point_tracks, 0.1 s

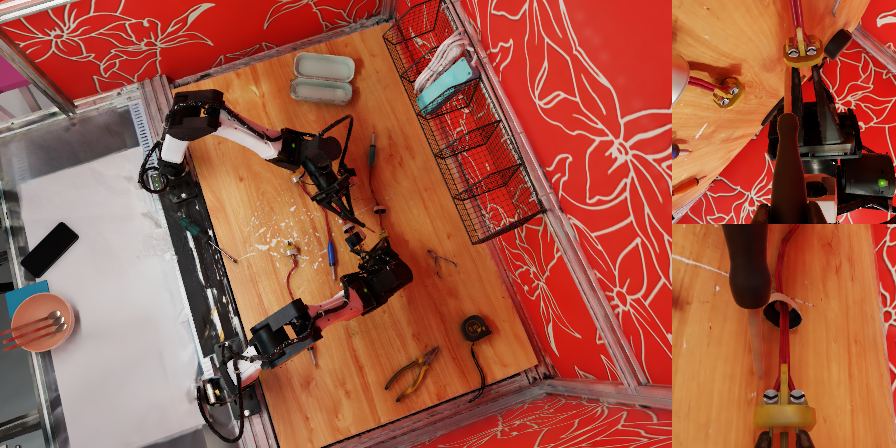R 127 51 1377, 17 -65 74, 68 -46 -57, 14. L 29 -26 1336, 55 81 19, 69 -31 -66, 18. Camera 1400, 1 -26 -97
0: (378.5, 275.7, 1.288)
1: (379.0, 245.9, 1.386)
2: (388.2, 240.3, 1.367)
10: (321.5, 175.3, 1.313)
11: (352.4, 211.5, 1.324)
12: (342.0, 216.2, 1.349)

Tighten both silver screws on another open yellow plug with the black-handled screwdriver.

0: (378.6, 275.7, 1.288)
1: (379.9, 245.4, 1.384)
2: (387.3, 240.9, 1.369)
10: (324.9, 175.6, 1.316)
11: (353.5, 212.9, 1.330)
12: (346.7, 216.0, 1.347)
